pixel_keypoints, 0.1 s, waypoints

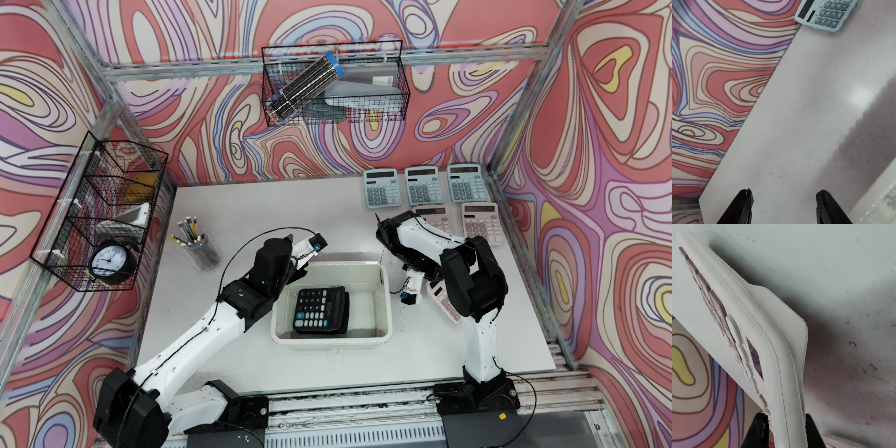R 283 144 1016, 65 47 60, -61 -14 78, 13. L -103 51 891, 19 -44 88, 57 78 27, 35. Camera 997, -2 -56 -83

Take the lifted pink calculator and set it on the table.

R577556520601585524595581513 L442572501466545501451517499
